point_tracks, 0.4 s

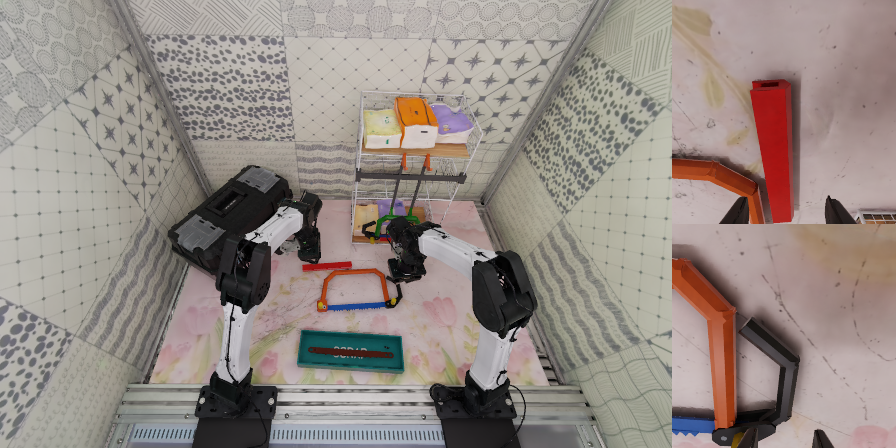R 210 180 926, -1 62 78, 99 -11 10, 31. L -72 107 974, 17 58 80, -6 -80 60, 44. Camera 894, 1 -63 -78
0: (409.4, 260.7, 0.832)
1: (393.7, 281.2, 0.923)
2: (409.2, 279.2, 0.928)
10: (305.6, 236.1, 0.878)
11: (314.4, 247.6, 0.993)
12: (314.6, 264.1, 0.955)

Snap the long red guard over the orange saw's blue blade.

0: (409.4, 260.7, 0.832)
1: (393.6, 281.3, 0.923)
2: (409.4, 279.3, 0.928)
10: (304.4, 237.8, 0.886)
11: (312.7, 250.3, 0.999)
12: (313.5, 266.4, 0.958)
